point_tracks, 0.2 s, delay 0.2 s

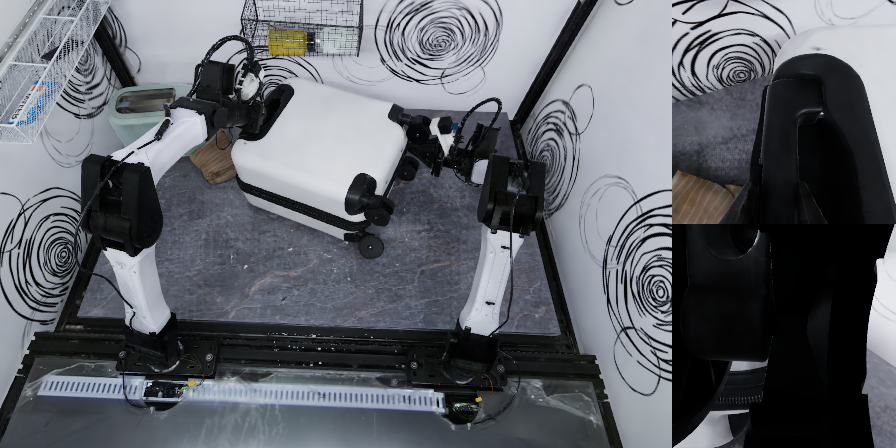R 200 -199 1040, -91 -28 29, 39 -78 48, 5. L -189 -271 962, 31 -27 91, 91 36 -20, 29. Camera 894, 2 -51 -86
0: (458.4, 158.7, 1.005)
1: (411.0, 151.2, 1.034)
2: (413.8, 144.7, 1.046)
10: (230.5, 113.0, 0.852)
11: (266.6, 115.0, 0.957)
12: (249.1, 109.0, 0.967)

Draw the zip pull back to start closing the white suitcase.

0: (457.2, 159.1, 1.007)
1: (410.2, 151.1, 1.037)
2: (412.5, 145.8, 1.047)
10: (231.3, 112.0, 0.852)
11: (266.3, 113.7, 0.957)
12: (251.0, 108.4, 0.965)
